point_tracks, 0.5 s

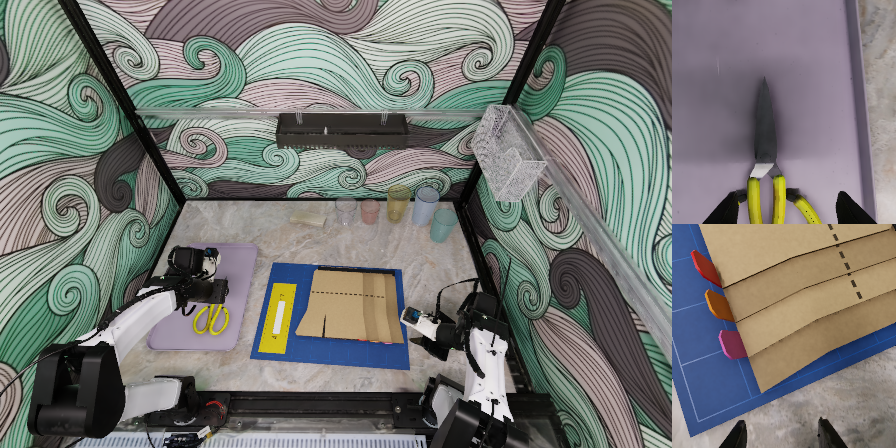R 215 290 800, -50 23 84, 42 -78 46, 41. L -353 197 889, 4 22 97, 100 6 -5, 54. Camera 887, 0 -65 -76
0: (453.8, 336.8, 0.700)
1: (413.1, 343.9, 0.786)
2: (419.8, 322.1, 0.814)
10: (196.8, 290.1, 0.772)
11: (229.0, 291.4, 0.886)
12: (204.4, 289.5, 0.891)

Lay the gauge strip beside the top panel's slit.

0: (453.7, 336.7, 0.700)
1: (413.0, 343.9, 0.786)
2: (419.8, 321.9, 0.814)
10: (224.9, 299.9, 0.759)
11: (252.2, 302.1, 0.872)
12: (229.4, 301.0, 0.875)
